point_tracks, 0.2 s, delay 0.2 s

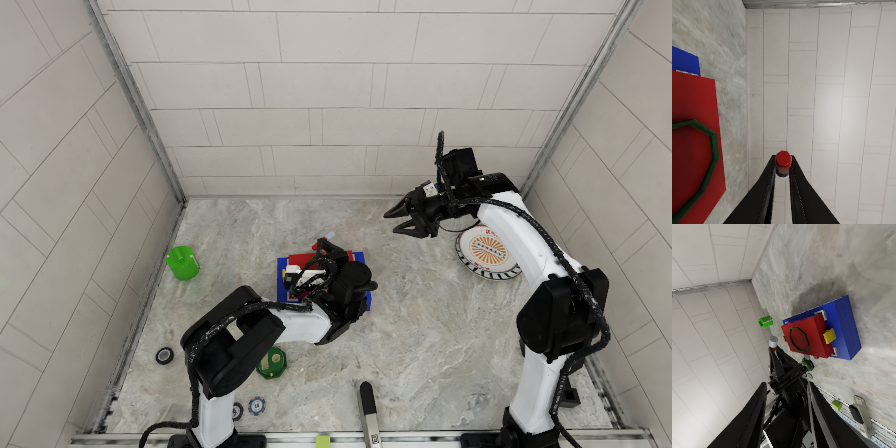R 133 -5 831, -79 26 55, 52 76 39, 41. L -35 51 865, -38 -67 64, -1 -69 -72, 13. Camera 886, 1 -65 -76
0: (443.4, 207.0, 0.764)
1: (387.5, 211.8, 0.819)
2: (399.6, 231.7, 0.843)
10: (340.8, 283.9, 0.788)
11: (321.4, 240.7, 0.853)
12: (321.9, 249.5, 0.877)

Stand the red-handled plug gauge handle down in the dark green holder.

0: (443.4, 207.0, 0.764)
1: (387.6, 211.8, 0.819)
2: (399.6, 231.6, 0.843)
10: (365.3, 280.9, 0.784)
11: (349.8, 234.5, 0.845)
12: (351.9, 240.4, 0.866)
